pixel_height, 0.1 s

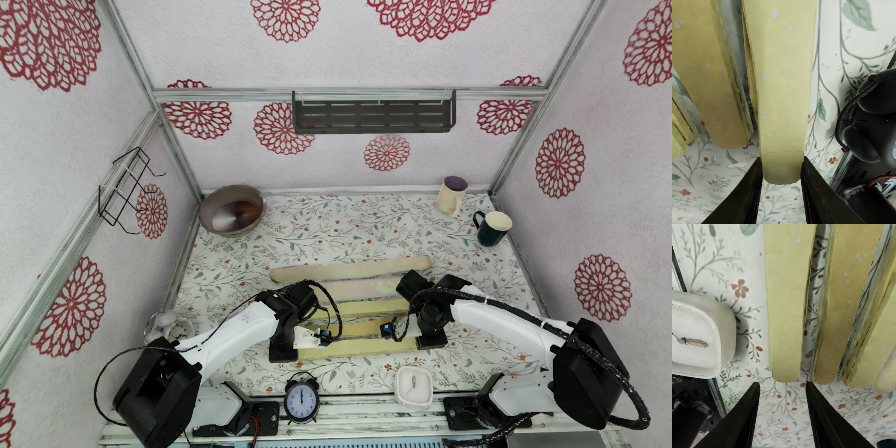R 225 826 292, 0 100 0, -12 0 99, 48. L -127 846 261, -2 100 -3, 7 -3 -100, 35. Camera 892, 0 77 63, 100 0 0

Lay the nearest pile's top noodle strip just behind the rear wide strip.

R419337051501501500499 L289347078501500500489
